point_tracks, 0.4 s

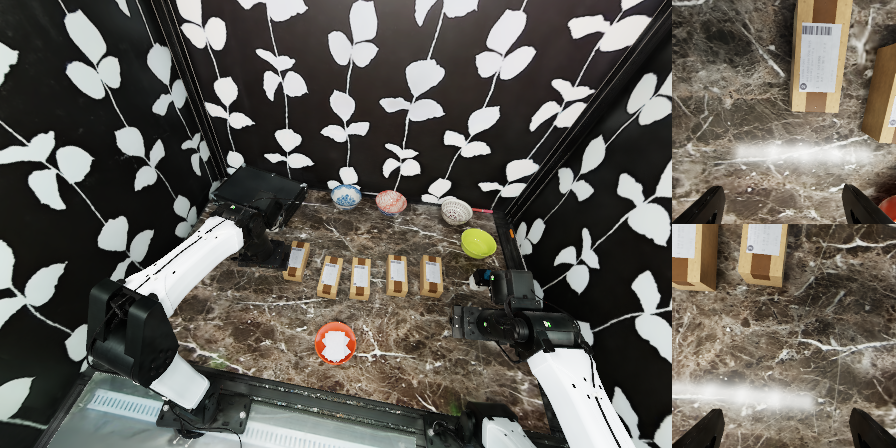R 317 231 661, 0 28 96, 100 8 -2, 80. L -177 107 751, 3 47 88, 99 8 -7, 80. Camera 797, 3 -64 -77
0: (498.4, 325.6, 0.546)
1: (448.8, 320.1, 0.662)
2: (491.2, 323.6, 0.660)
10: (257.9, 245.9, 0.645)
11: (288.3, 265.6, 0.747)
12: (252.1, 262.1, 0.755)

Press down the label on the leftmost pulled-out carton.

0: (498.5, 325.4, 0.546)
1: (448.8, 319.8, 0.662)
2: (491.3, 323.3, 0.661)
10: (235.7, 262.9, 0.613)
11: (270.4, 277.1, 0.721)
12: (232.5, 273.0, 0.726)
